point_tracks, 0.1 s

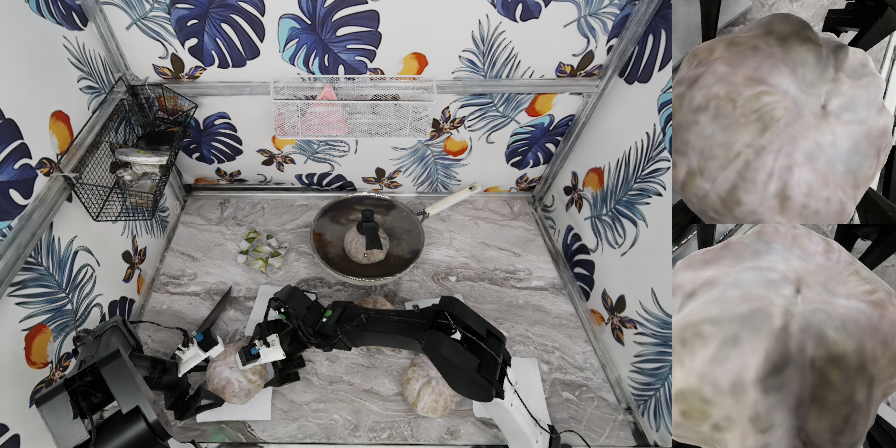R -164 303 810, -73 57 38, -41 -81 43, 90. L -254 328 767, 67 41 61, 44 45 -78, 92. Camera 864, -1 -66 -75
0: (298.6, 338.3, 0.764)
1: (269.1, 388.5, 0.787)
2: (252.6, 339.5, 0.834)
10: (156.2, 373.9, 0.693)
11: (217.9, 406.2, 0.723)
12: (208.1, 363.6, 0.810)

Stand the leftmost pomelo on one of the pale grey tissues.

0: (286.2, 344.3, 0.752)
1: (253.8, 397.0, 0.764)
2: (234.9, 347.8, 0.805)
10: (162.4, 379.4, 0.714)
11: (225.6, 404.3, 0.744)
12: (215.0, 364.4, 0.829)
